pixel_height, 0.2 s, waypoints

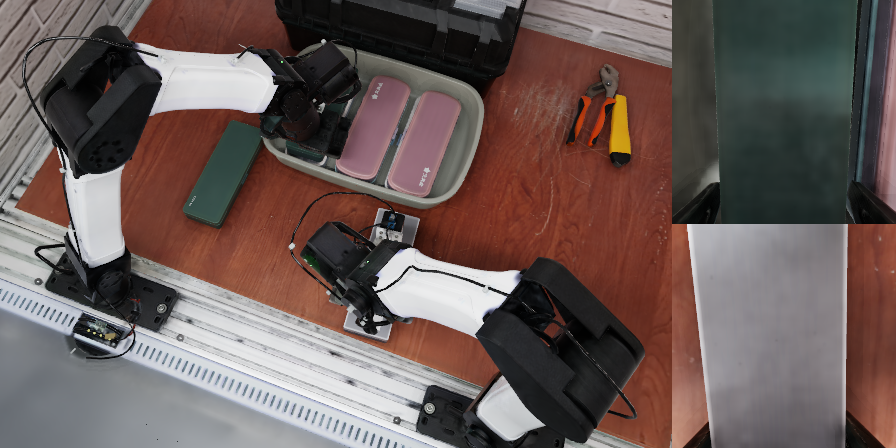R 66 880 282, 12 94 31, 96 -3 -29, 70. L -43 855 549, 11 95 31, 94 0 -34, 87. Camera 898, 0 91 41, 100 0 0

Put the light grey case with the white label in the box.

R379291035499498502489 L306133065498500502501
